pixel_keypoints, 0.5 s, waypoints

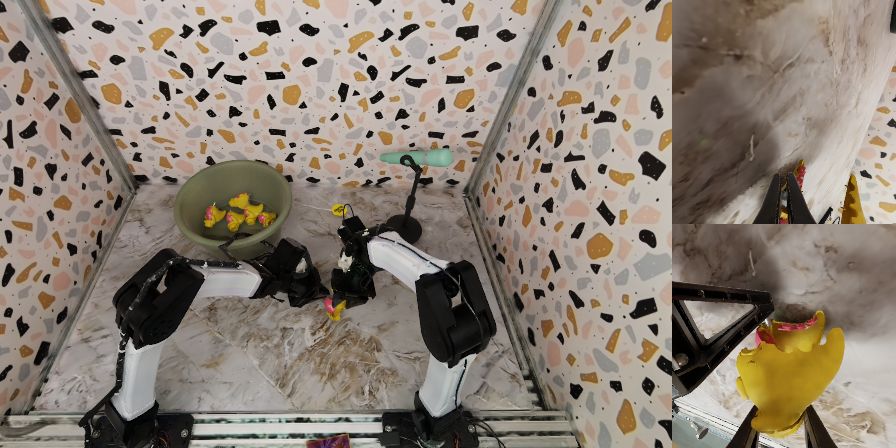R 13 197 888, -34 70 63, 93 19 30, 31. L -31 186 961, 67 34 67, 69 -61 -38, 4. Camera 876, 3 -65 -76

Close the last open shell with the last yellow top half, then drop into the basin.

R523581514501624517509625507 L456589499491600502487605498
